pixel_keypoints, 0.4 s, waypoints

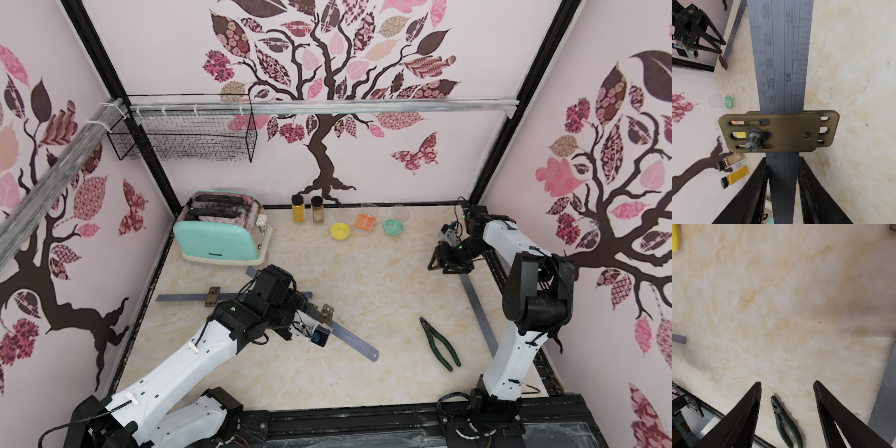R 316 137 965, -41 53 74, 91 24 33, 52. L -65 222 785, 54 20 81, -38 93 2, 27. Camera 889, 2 -67 -74

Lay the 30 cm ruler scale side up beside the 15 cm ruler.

R645538534619574540643572522 L420611500440631506443620516
